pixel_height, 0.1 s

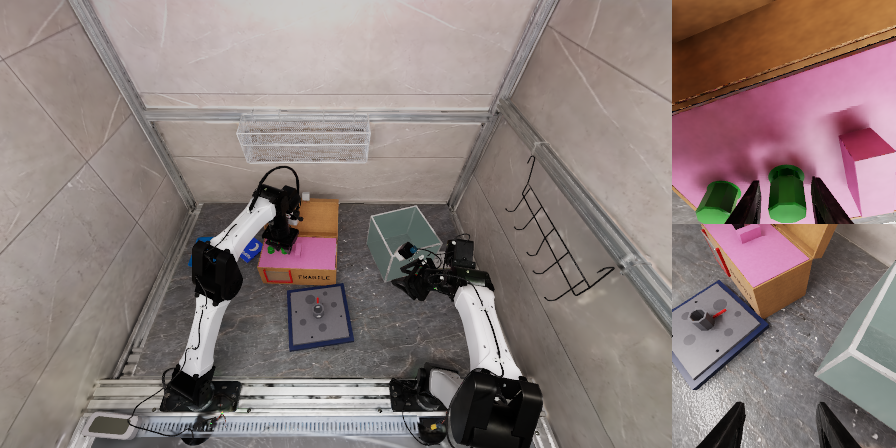R 192 705 401, -61 65 46, 61 1 79, 50. L -170 778 545, 0 100 -1, 95 0 -32, 34. Camera 905, 1 76 65, 100 -1 0

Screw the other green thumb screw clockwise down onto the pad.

R401276200500500500499 L284248130502501500501
